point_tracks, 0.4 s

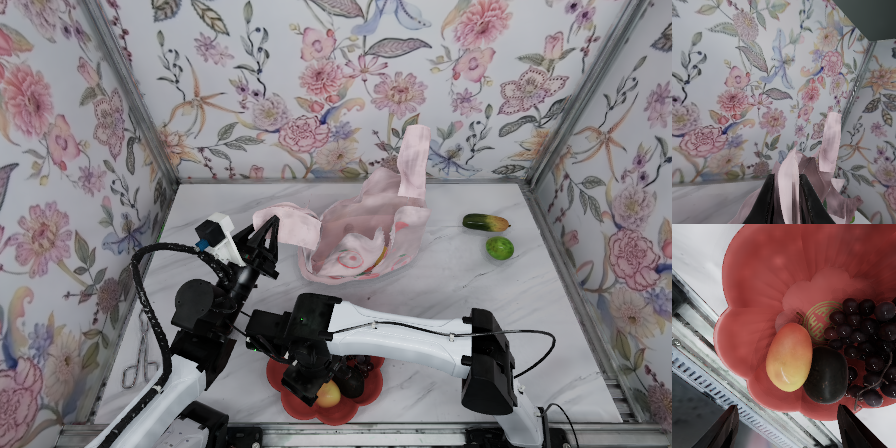R -34 292 722, 2 62 78, 57 -65 50, 70. L -117 -4 671, 42 -86 29, 80 19 -57, 17. Camera 868, 0 -64 -77
0: (313.8, 355.1, 0.628)
1: (303.6, 398.0, 0.700)
2: (331.8, 357.8, 0.745)
10: (236.2, 283.2, 0.636)
11: (277.0, 223.8, 0.661)
12: (262.5, 219.9, 0.682)

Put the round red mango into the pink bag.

0: (315.5, 361.8, 0.630)
1: (303.6, 400.3, 0.707)
2: (331.5, 360.0, 0.750)
10: (230.0, 287.3, 0.635)
11: (266.8, 226.4, 0.667)
12: (258.9, 224.5, 0.678)
